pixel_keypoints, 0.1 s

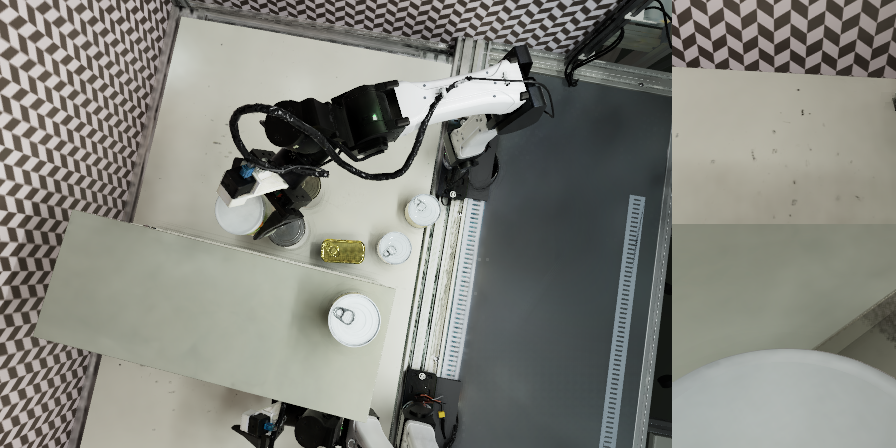R -139 -16 665, -70 63 34, -61 -77 17, 74. L -195 369 888, -98 -8 18, 10 -99 10, 95. Camera 1038, -1 -10 -100

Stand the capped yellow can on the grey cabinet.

R463393449410494436390449421 L462780500
